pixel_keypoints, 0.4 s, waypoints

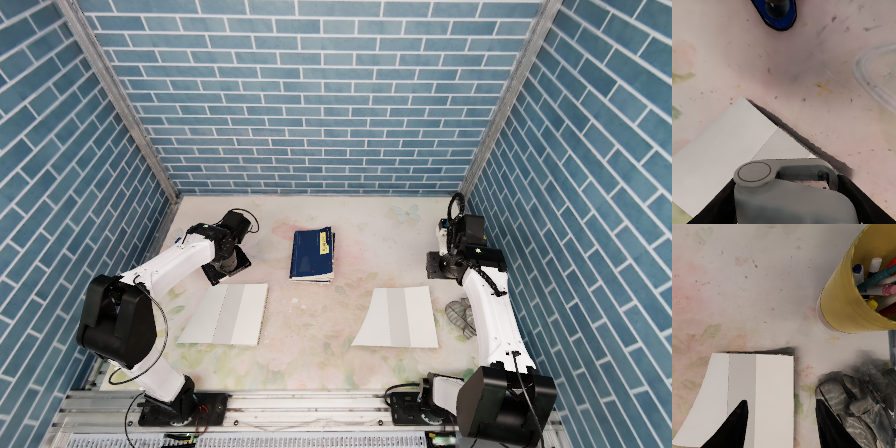R 272 113 817, -1 18 98, 100 1 1, 50. L -314 140 897, -23 42 88, 79 -45 42, 65. Camera 887, 1 -64 -77

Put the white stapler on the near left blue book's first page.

R619560500586563500615564500 L395592450411595455386617459
